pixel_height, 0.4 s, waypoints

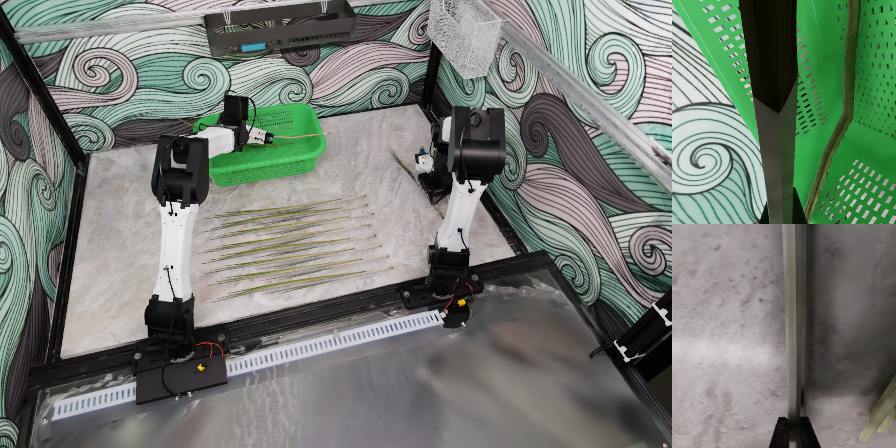R 274 899 870, -1 100 4, 93 0 36, 6. L -311 812 1077, -33 49 81, -21 80 -56, 2. Camera 929, 0 75 66, 100 0 0

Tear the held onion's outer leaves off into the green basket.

R435204023497501500498 L228132104497500501499
